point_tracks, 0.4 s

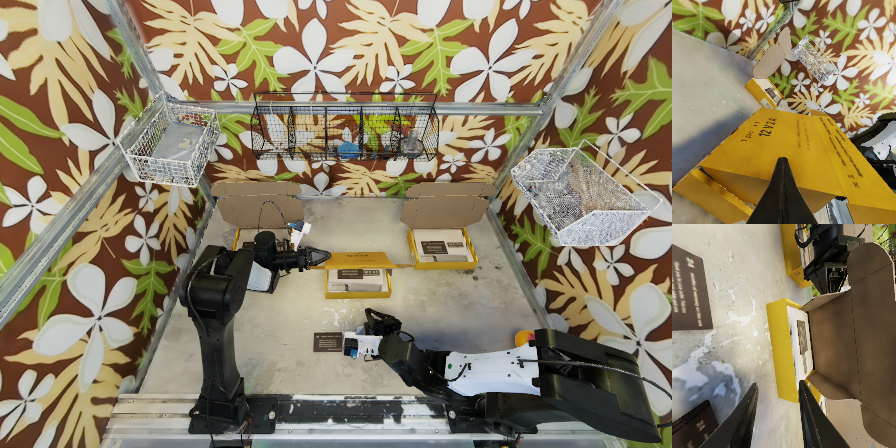R 91 258 727, -42 -33 85, 12 -94 -31, 38. L -27 96 808, 99 -9 13, 14 1 -99, 0. Camera 802, 0 -63 -77
0: (396.2, 351.2, 0.625)
1: (367.8, 327.7, 0.736)
2: (371.1, 309.8, 0.718)
10: (287.0, 259.8, 0.792)
11: (327.4, 256.0, 0.798)
12: (326.7, 255.2, 0.818)

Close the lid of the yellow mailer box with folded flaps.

0: (387.2, 357.5, 0.629)
1: (364.2, 327.4, 0.743)
2: (366.0, 310.8, 0.712)
10: (287.4, 270.8, 0.787)
11: (328.0, 271.1, 0.804)
12: (326.8, 269.7, 0.823)
